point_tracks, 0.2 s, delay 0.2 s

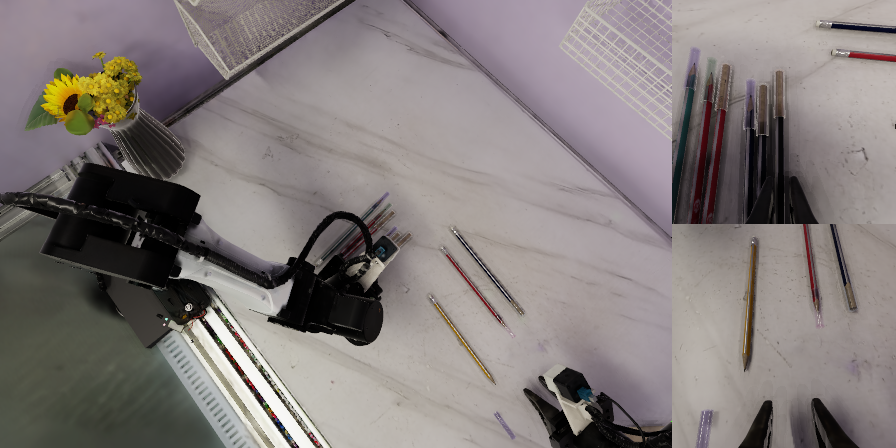R 326 267 693, -41 -35 85, 83 -54 18, 28. L 63 84 769, 53 -24 81, 66 72 -22, 8. Camera 779, 0 -30 -96
0: (608.9, 448.8, 0.591)
1: (527.6, 399.0, 0.689)
2: (549.7, 381.1, 0.697)
10: (335.4, 296.4, 0.671)
11: (376.4, 276.8, 0.766)
12: (365.9, 265.3, 0.772)

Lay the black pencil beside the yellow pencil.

0: (609.0, 448.8, 0.591)
1: (527.6, 399.0, 0.689)
2: (549.8, 381.0, 0.697)
10: (328.3, 298.3, 0.674)
11: (368.9, 279.1, 0.770)
12: (359.0, 268.0, 0.776)
